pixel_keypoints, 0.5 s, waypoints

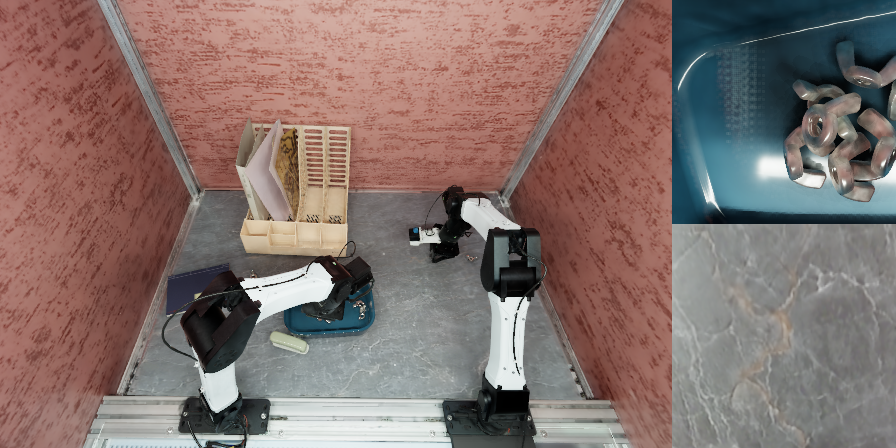R 311 95 1046, -20 61 76, 7 -77 64, 36. L -46 228 876, -22 44 87, 96 23 13, 25. Camera 896, 0 -63 -78

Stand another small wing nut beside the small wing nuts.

R615513502599560498597532506 L491616548489633541476629543
